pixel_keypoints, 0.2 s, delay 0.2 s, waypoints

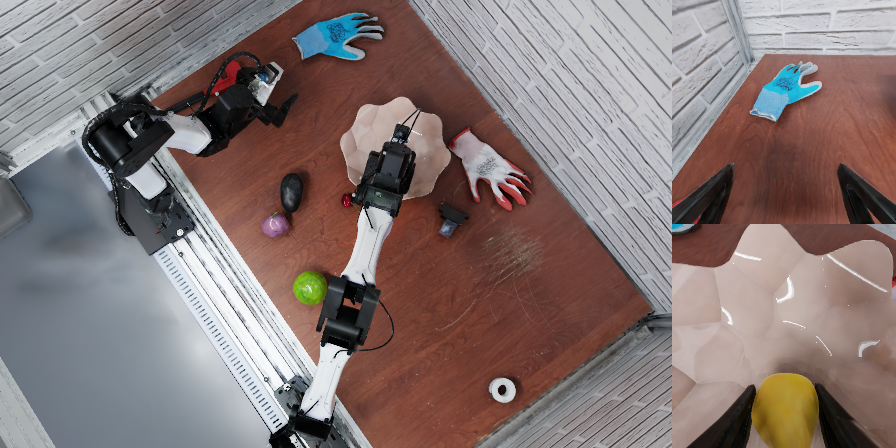R 131 -145 1442, 18 -43 88, 95 30 -5, 52. L -135 -324 1437, 57 -61 55, 75 66 -3, 90. Camera 1443, 0 -16 -99

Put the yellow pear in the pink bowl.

R548434504541398503567409503
